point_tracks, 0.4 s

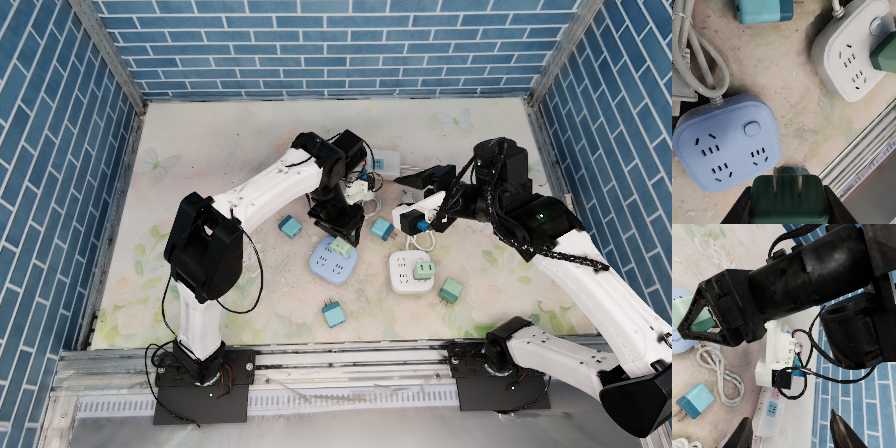R 123 -55 736, -77 -15 62, -17 -89 -42, 47. L 23 29 861, 30 64 70, 74 31 -60, 40. Camera 901, 1 -46 -89
0: (467.4, 201.3, 0.661)
1: (405.1, 210.1, 0.750)
2: (401.6, 176.3, 0.722)
10: (329.4, 199.0, 0.776)
11: (357.8, 242.6, 0.843)
12: (336.6, 233.2, 0.878)

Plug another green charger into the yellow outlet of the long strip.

0: (476.9, 237.6, 0.671)
1: (421.7, 237.5, 0.775)
2: (414.3, 208.8, 0.741)
10: (351.7, 197.6, 0.778)
11: (377.6, 238.1, 0.847)
12: (369.3, 237.6, 0.859)
